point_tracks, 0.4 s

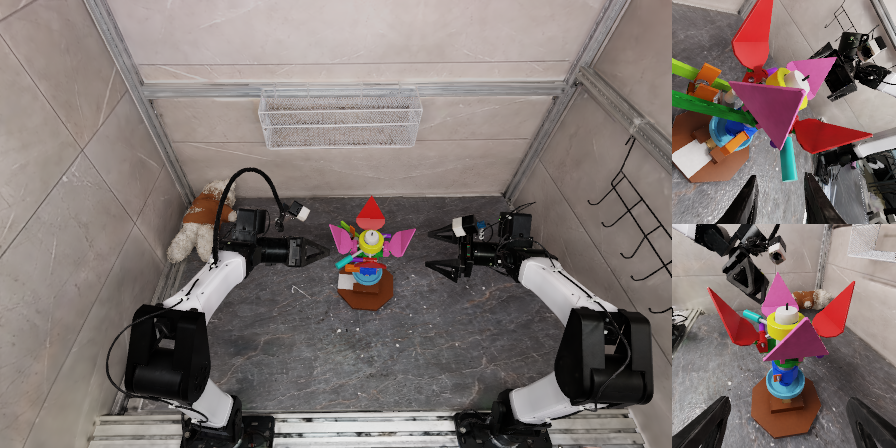R 233 60 809, -96 -7 28, 24 -75 61, 86. L -35 67 809, 94 6 32, 32 0 -95, 33. Camera 897, 0 -64 -77
0: (486.5, 253.8, 0.775)
1: (431.1, 267.2, 0.776)
2: (433.9, 232.1, 0.841)
10: (271.4, 250.1, 0.770)
11: (324.7, 252.8, 0.784)
12: (318.5, 251.0, 0.834)

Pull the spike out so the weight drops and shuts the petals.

0: (486.5, 253.8, 0.775)
1: (431.1, 267.2, 0.776)
2: (433.8, 232.1, 0.841)
10: (274.8, 255.7, 0.756)
11: (328.6, 256.6, 0.779)
12: (320.1, 255.7, 0.829)
